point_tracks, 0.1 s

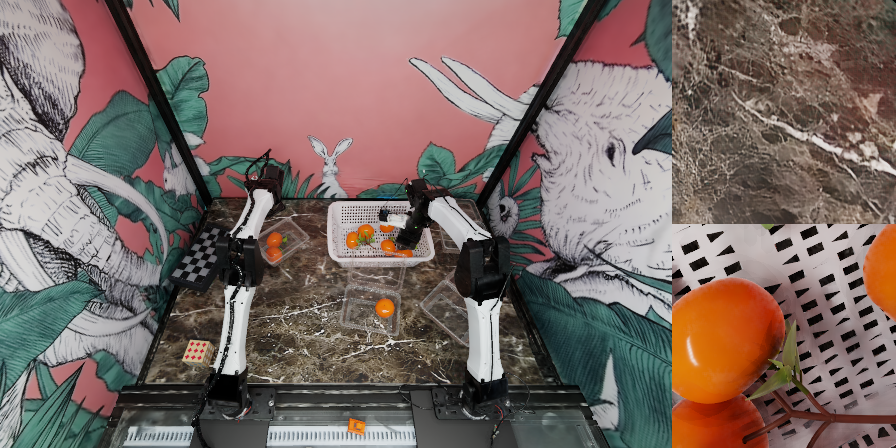R 236 50 996, -15 49 86, 40 -76 51, 79. L -267 -34 1050, -37 26 89, 73 -50 46, 79. Camera 882, 1 -64 -77
0: (417.6, 221.1, 0.893)
1: (399.9, 249.9, 0.971)
2: (408.0, 227.4, 1.022)
10: (268.5, 203.9, 0.944)
11: (274.3, 208.1, 1.073)
12: (251.3, 221.3, 1.028)

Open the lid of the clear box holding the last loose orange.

0: (420.4, 212.3, 0.850)
1: (400.2, 239.6, 0.940)
2: (409.5, 215.0, 0.980)
10: (268.7, 204.5, 0.947)
11: (274.6, 208.8, 1.076)
12: (251.4, 222.1, 1.030)
